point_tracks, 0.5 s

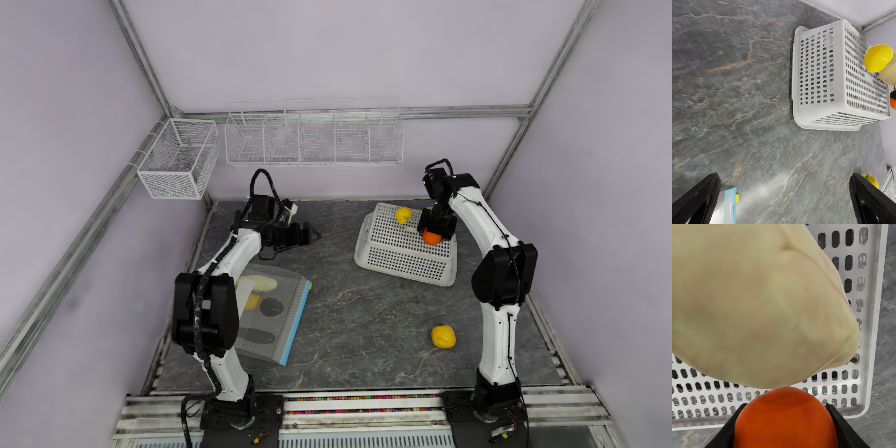R 303 37 930, 5 54 84, 93 28 -24, 56. L -93 48 903, 62 13 78, 78 -24 -58, 95. Camera 886, 0 -64 -77
0: (440.9, 214.5, 0.829)
1: (419.6, 232.3, 0.939)
2: (443.5, 239.3, 0.921)
10: (275.6, 236.0, 0.810)
11: (319.8, 235.7, 0.869)
12: (293.0, 243.5, 0.936)

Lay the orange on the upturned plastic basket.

0: (438.7, 217.1, 0.846)
1: (418.6, 235.4, 0.954)
2: (441.0, 241.9, 0.936)
10: (275.6, 235.9, 0.809)
11: (319.9, 235.6, 0.869)
12: (292.9, 243.4, 0.936)
